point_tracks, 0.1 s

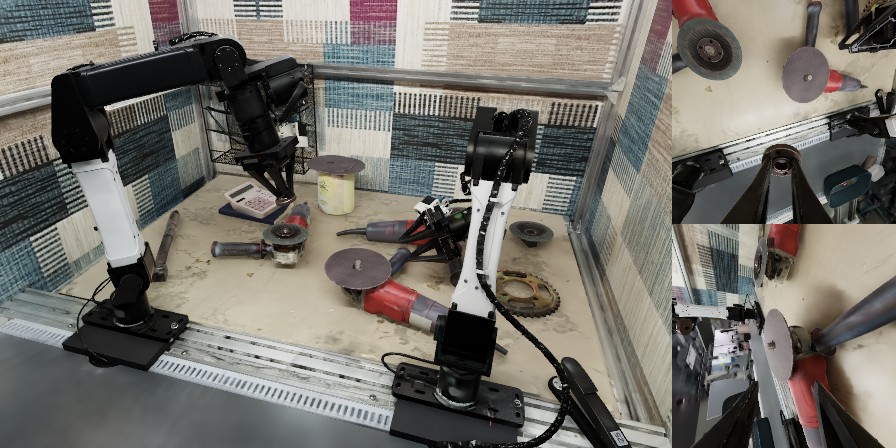R 152 48 920, -90 40 18, 43 69 59, 55. L -95 -59 808, 31 83 46, 85 -2 -52, 20. Camera 600, -1 -88 -48
0: (465.8, 224.1, 0.898)
1: (403.8, 235.2, 0.898)
2: (415.9, 259.2, 0.942)
10: (257.4, 128.9, 0.753)
11: (292.3, 190.2, 0.798)
12: (274.5, 191.6, 0.819)

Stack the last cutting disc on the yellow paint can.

0: (465.8, 223.5, 0.899)
1: (404.0, 234.4, 0.900)
2: (415.6, 257.9, 0.944)
10: (257.4, 128.9, 0.753)
11: (287.7, 190.6, 0.803)
12: (278.9, 191.3, 0.814)
